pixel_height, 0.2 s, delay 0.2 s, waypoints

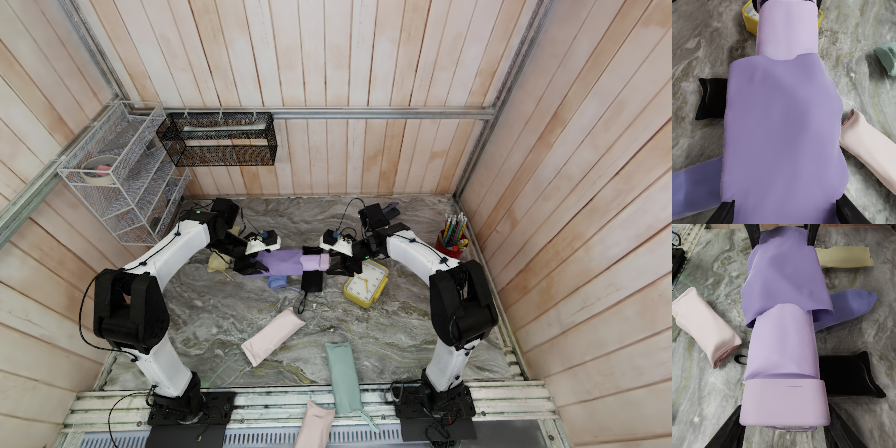R -15 730 455, -80 59 0, 0 0 100, 52. L -193 728 453, 66 75 2, 4 -1 -100, 57. Camera 880, 0 77 64, 100 0 0

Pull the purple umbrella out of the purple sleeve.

R340265151499503498459 L259264155499498504497
